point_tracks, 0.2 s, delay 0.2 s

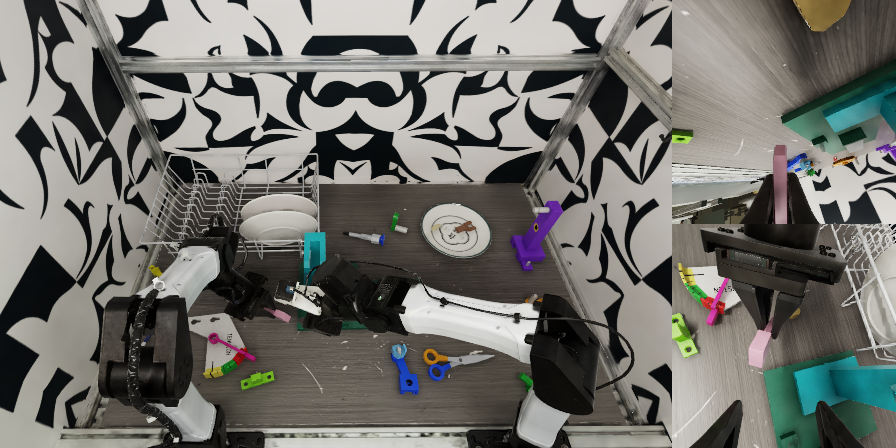R -61 175 799, -60 20 77, 20 -90 39, 53. L -146 198 861, 55 57 62, 44 -82 37, 8. Camera 887, 1 -63 -78
0: (342.1, 305.9, 0.706)
1: (302.7, 325.1, 0.785)
2: (310.8, 290.9, 0.813)
10: (233.2, 286.9, 0.787)
11: (274.3, 306.1, 0.866)
12: (268.1, 317.3, 0.856)

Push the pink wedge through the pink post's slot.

0: (325.6, 303.5, 0.712)
1: (286.9, 320.0, 0.792)
2: (296.5, 286.8, 0.818)
10: (225.7, 280.2, 0.780)
11: (267.0, 296.6, 0.865)
12: (263.9, 305.1, 0.857)
